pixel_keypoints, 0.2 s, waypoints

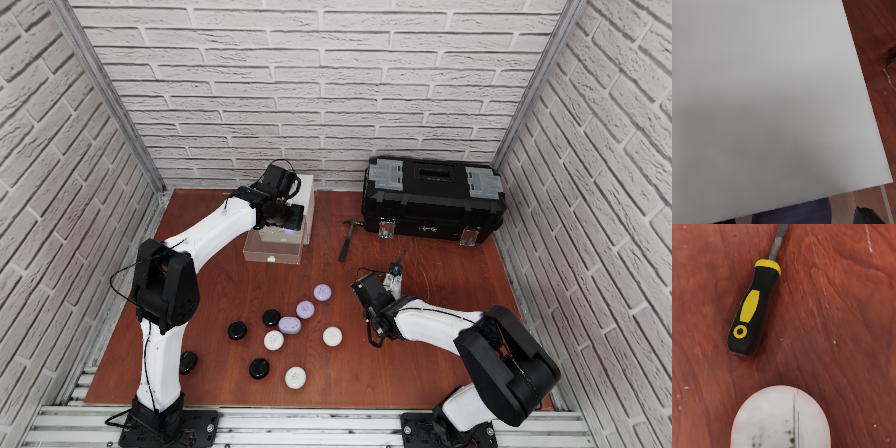R 138 215 913, 17 5 98, 95 24 -18, 40. L -131 -16 961, 16 11 98, 97 17 -18, 52. Camera 884, 1 -63 -78

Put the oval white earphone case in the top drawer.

R543610455535595460554603461 L433474444459488451438482450
